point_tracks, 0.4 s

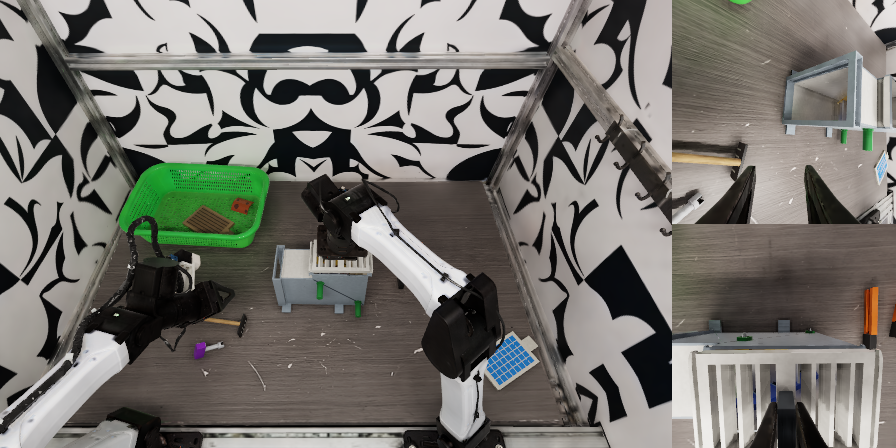R 11 61 837, 0 32 95, 100 1 0, 11. L -243 160 822, 47 -1 88, 80 -43 -42, 34. Camera 884, 1 -62 -79
0: (342.1, 235.7, 0.724)
1: (334.1, 251.2, 0.837)
2: (348.1, 251.4, 0.837)
10: (177.8, 308.9, 0.716)
11: (232.5, 293.1, 0.810)
12: (215.8, 301.8, 0.833)

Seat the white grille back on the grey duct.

0: (342.6, 237.8, 0.732)
1: (336.6, 252.8, 0.845)
2: (345.6, 253.0, 0.845)
10: (177.9, 309.0, 0.715)
11: (232.6, 293.2, 0.810)
12: (215.8, 301.9, 0.833)
